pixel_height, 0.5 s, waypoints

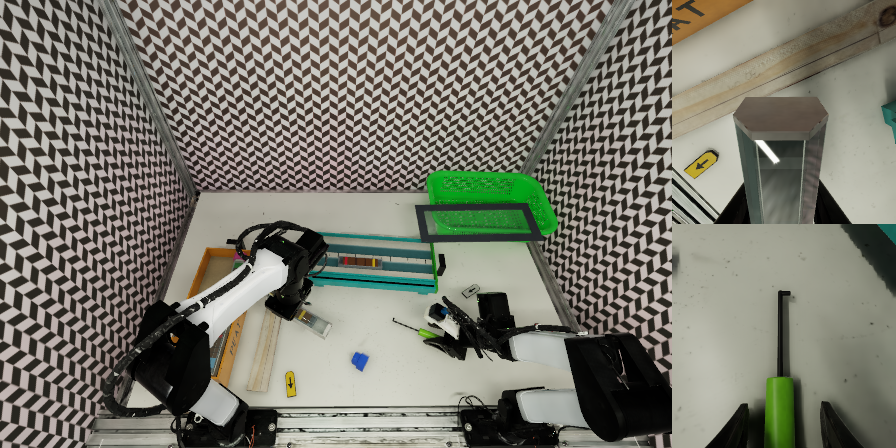R 254 865 342, -68 67 31, 41 -1 91, 44. L -107 755 361, -11 99 8, 48 -1 88, 37. Camera 883, 0 77 63, 100 -1 0

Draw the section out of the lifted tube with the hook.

R431335015499499499499 L289308128500500500488
